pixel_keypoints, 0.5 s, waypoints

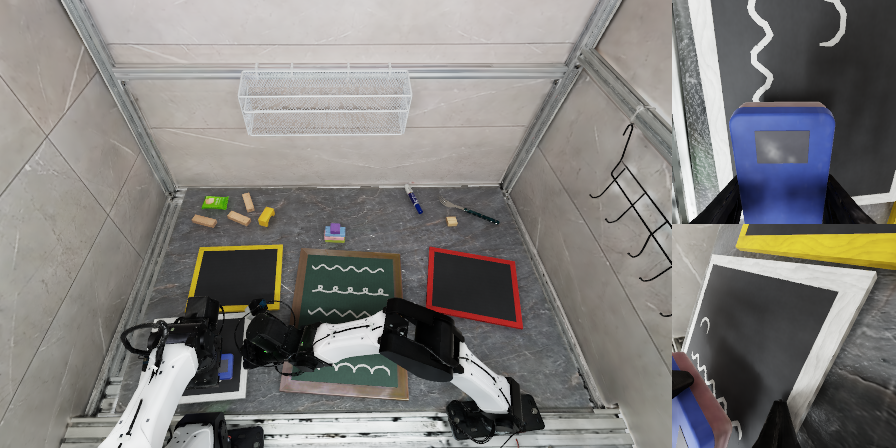R -225 312 869, -73 26 62, 66 4 75, 0. L -294 327 806, -19 53 83, -9 -85 53, 53. Camera 898, 1 -62 -78

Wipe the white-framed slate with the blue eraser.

R442688508409694510417691510 L347663514359662510356702522
